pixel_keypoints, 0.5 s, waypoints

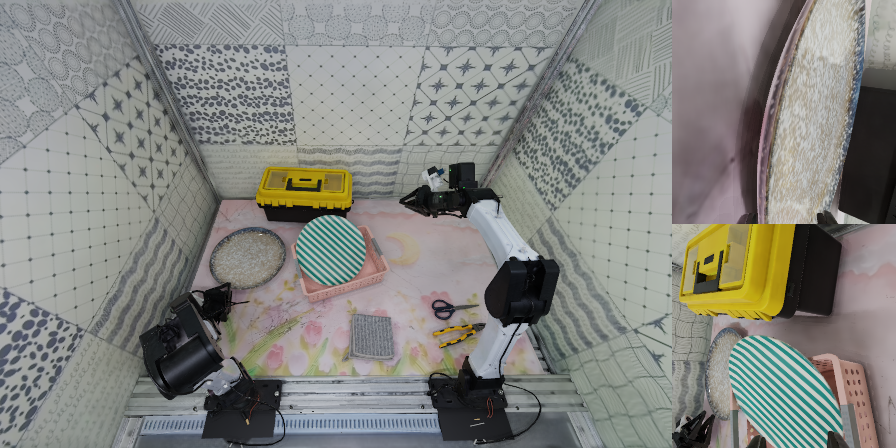R 223 -67 873, -70 -2 71, 66 38 65, 30. L -356 217 905, 8 -38 92, 8 -92 -38, 26. Camera 882, 1 -63 -77

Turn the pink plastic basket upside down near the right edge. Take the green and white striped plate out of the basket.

R596489613560469571562480569 L384583519417551491414568505
